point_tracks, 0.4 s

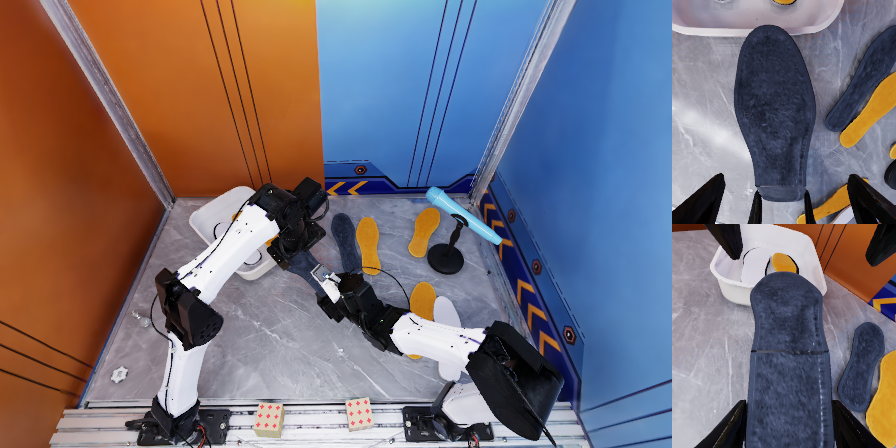R -21 165 840, -51 -22 83, 69 -68 25, 59. L -92 71 826, 4 44 90, 73 -63 27, 90. Camera 878, -1 -65 -76
0: (353.5, 306.6, 0.741)
1: (317.4, 298.0, 0.830)
2: (338.4, 276.0, 0.850)
10: (293.0, 232.1, 0.718)
11: (316.3, 237.7, 0.841)
12: (284.1, 265.6, 0.810)

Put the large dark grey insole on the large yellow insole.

0: (352.4, 301.9, 0.729)
1: (316.6, 288.5, 0.816)
2: (333.6, 271.3, 0.831)
10: (290.9, 231.9, 0.708)
11: (315.4, 236.2, 0.831)
12: (282.9, 265.5, 0.802)
